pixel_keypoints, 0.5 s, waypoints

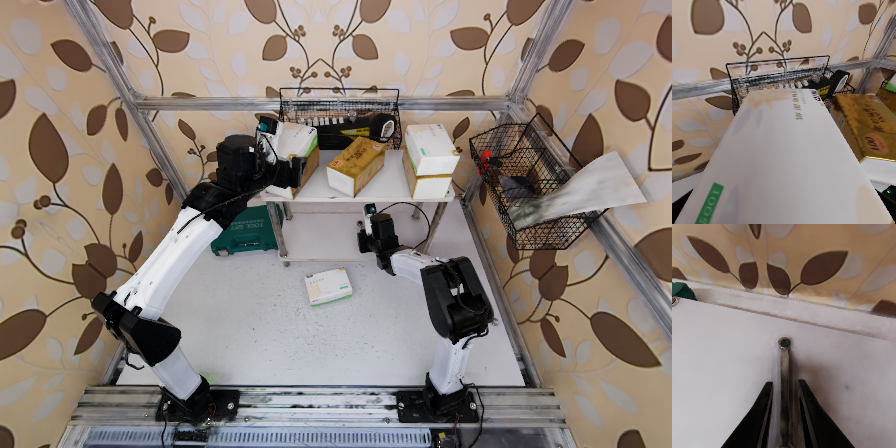R 102 28 1004, -20 -26 94, 97 -20 16, 26. L -120 -163 734, 38 -52 77, 92 29 -26, 92. Camera 887, -1 -65 -76

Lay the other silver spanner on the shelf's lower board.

R560558409543540428560544423 L397472414455448417411424427
